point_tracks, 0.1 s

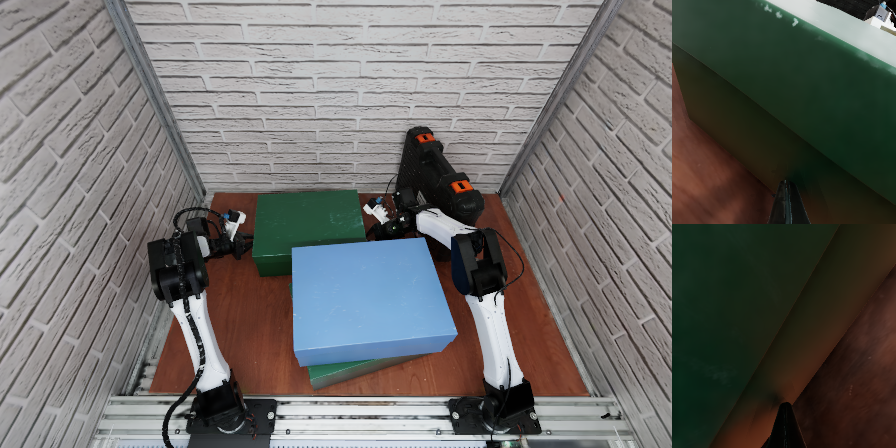R 97 52 1050, -75 33 57, 58 -8 81, 0. L -262 50 1051, 80 -19 57, 59 38 -71, 0. Camera 883, 1 -63 -78
0: (396.6, 227.8, 0.981)
1: (363.9, 240.0, 1.042)
2: (366.9, 239.3, 1.058)
10: (220.4, 247.2, 0.983)
11: (258.2, 240.2, 1.044)
12: (255.7, 237.8, 1.058)

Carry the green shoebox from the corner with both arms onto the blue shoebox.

0: (392.3, 224.5, 0.965)
1: (358.0, 236.1, 1.020)
2: (360.8, 235.2, 1.037)
10: (225.6, 244.4, 0.971)
11: (264.2, 238.1, 1.027)
12: (261.9, 235.5, 1.041)
